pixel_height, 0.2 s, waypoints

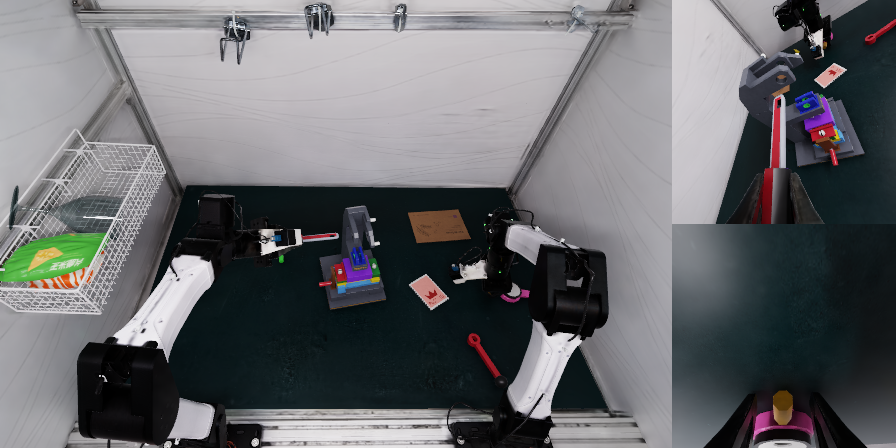R 437 863 489, 18 98 -2, 14 0 99, 41. L -86 628 475, 82 41 40, 11 58 -81, 22. Camera 877, 1 77 64, 100 -1 0

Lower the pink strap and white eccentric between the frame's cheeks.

R491287017500500499459 L295240249500500500487
